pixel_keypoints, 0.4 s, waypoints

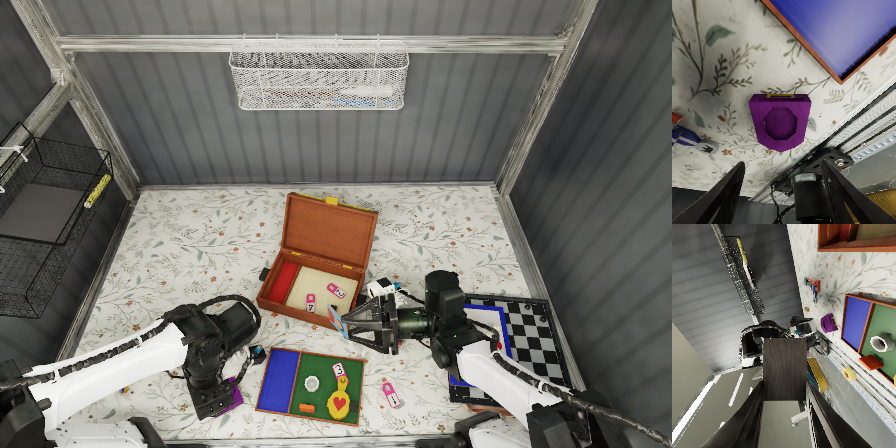R 26 194 735, -99 7 9, 11 82 56, 45. L -253 339 779, -15 70 70, 50 66 -55, 80. Camera 882, 0 -63 -77

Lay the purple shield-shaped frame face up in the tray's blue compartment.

R577649499513647517514658483 L370721531384794526369724529
